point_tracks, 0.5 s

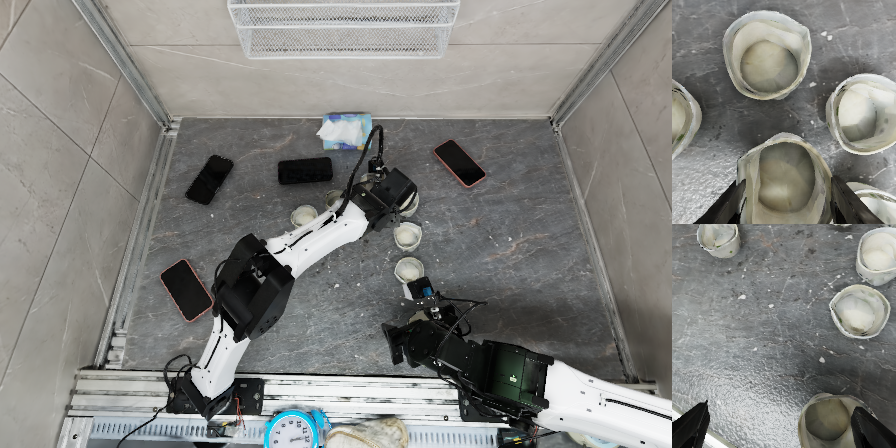R 140 190 698, -35 -17 92, 91 -28 29, 90. L 101 -28 868, 15 -4 99, 99 -3 -15, 57. Camera 842, -2 -42 -91
0: (446.1, 351.1, 0.588)
1: (382.8, 331.2, 0.682)
2: (430.8, 310.9, 0.715)
10: (375.6, 213.2, 0.749)
11: (393.5, 211.9, 0.862)
12: (361.8, 213.1, 0.873)

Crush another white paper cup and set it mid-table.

0: (449.1, 378.4, 0.572)
1: (402.9, 345.9, 0.694)
2: (460.6, 347.3, 0.690)
10: (375.8, 217.5, 0.771)
11: (385.0, 215.0, 0.890)
12: (356.1, 215.1, 0.891)
